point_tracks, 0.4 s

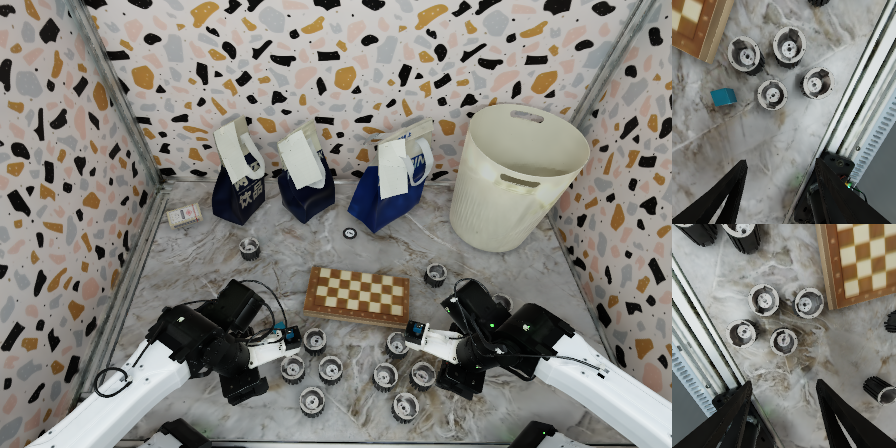R 205 265 745, -23 49 84, 38 -75 54, 70. L -148 272 735, 23 53 82, 36 74 -57, 70. Camera 868, 2 -63 -78
0: (480.3, 351.8, 0.644)
1: (440.0, 389.2, 0.721)
2: (451.1, 344.0, 0.769)
10: (226.3, 354.9, 0.636)
11: (262.0, 395.5, 0.709)
12: (250.2, 349.3, 0.760)

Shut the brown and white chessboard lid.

0: (485.8, 356.5, 0.642)
1: (444.4, 396.4, 0.714)
2: (454.1, 350.7, 0.766)
10: (226.3, 354.9, 0.636)
11: (262.1, 395.7, 0.709)
12: (250.1, 349.2, 0.761)
